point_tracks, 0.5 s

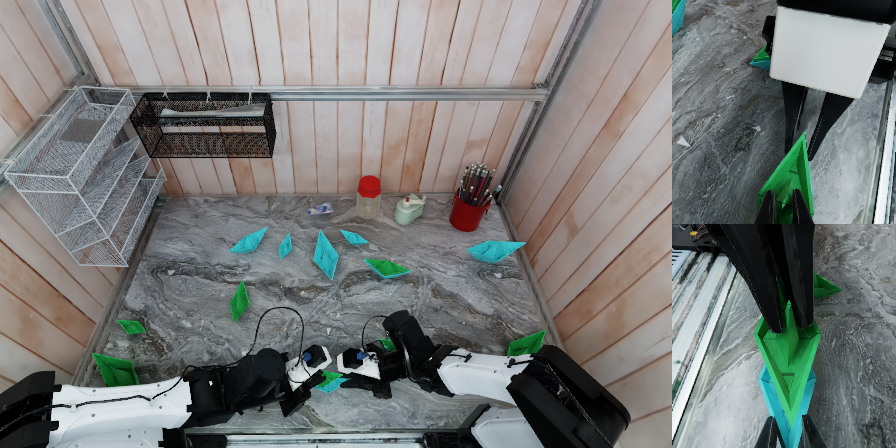R 22 343 819, -84 40 36, -8 -75 65, 17. L -36 320 781, 74 12 66, 41 69 -59, 7. Camera 901, -1 -65 -76
0: (395.2, 365.8, 0.777)
1: (346.7, 389.1, 0.807)
2: (345.1, 371.8, 0.831)
10: (269.1, 387.2, 0.702)
11: (321.1, 383.6, 0.773)
12: (316.1, 371.4, 0.789)

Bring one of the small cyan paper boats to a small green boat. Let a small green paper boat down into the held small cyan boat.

0: (395.2, 365.8, 0.777)
1: (346.7, 388.5, 0.808)
2: (345.1, 372.4, 0.831)
10: (276.4, 387.8, 0.709)
11: (328.1, 382.5, 0.778)
12: (323.6, 371.8, 0.793)
